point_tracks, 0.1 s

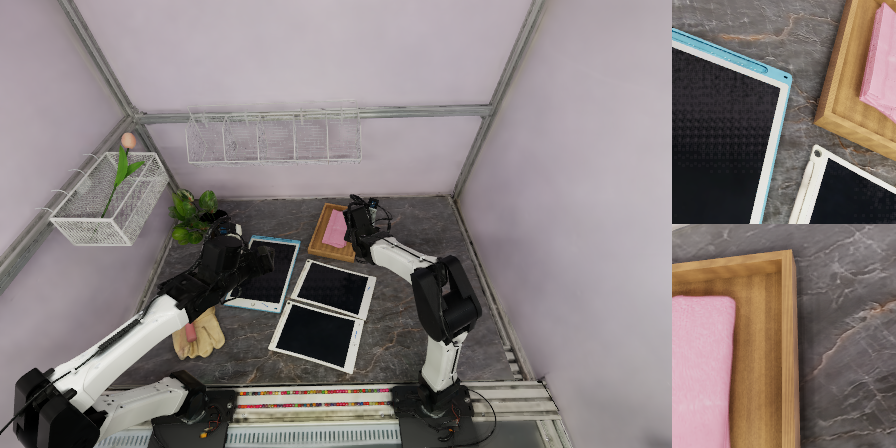R 86 19 959, 7 -19 98, 95 30 -1, 53. L -218 90 791, 20 -22 95, 93 -25 -26, 90. Camera 880, -1 -64 -77
0: (362.7, 238.1, 0.841)
1: (351.5, 226.3, 0.959)
2: (372.6, 232.9, 0.958)
10: (232.5, 273.5, 0.677)
11: (274.0, 252.2, 0.777)
12: (239.4, 261.1, 0.805)

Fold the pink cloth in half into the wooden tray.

0: (362.9, 241.3, 0.834)
1: (352.0, 230.0, 0.954)
2: (373.6, 236.5, 0.951)
